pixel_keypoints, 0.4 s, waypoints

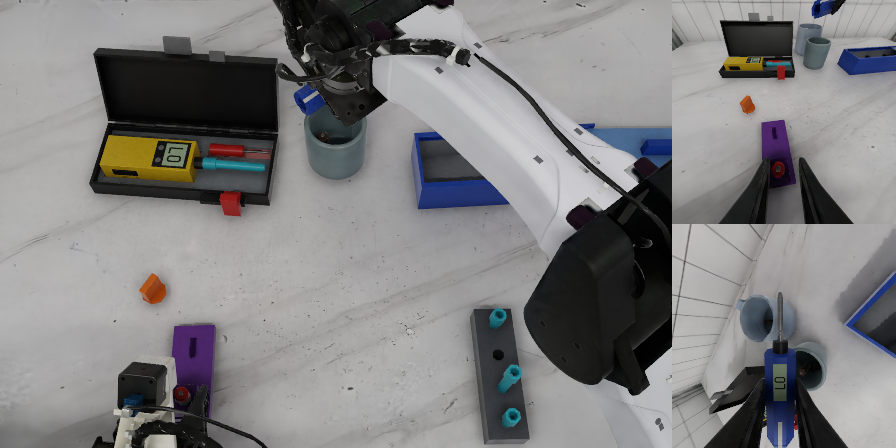R 8 -158 715, 0 -9 100, 58 81 8, 28. L -145 167 641, 12 -56 82, 99 8 -9, 29. Camera 703, -1 -47 -88

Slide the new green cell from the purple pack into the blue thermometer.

R498249467452273464473327465 L302894511363767513329761509
